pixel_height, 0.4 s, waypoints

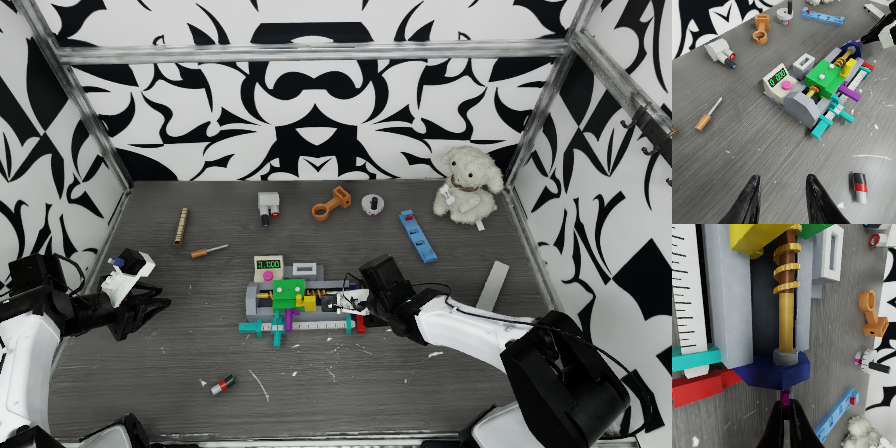R 63 777 445, -26 76 60, -2 -62 78, 4. L -333 664 374, 60 58 56, 67 1 -74, 30. Camera 861, 0 77 64, 100 0 0

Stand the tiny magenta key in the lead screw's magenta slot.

R365295082499501500496 L159298198500500500499
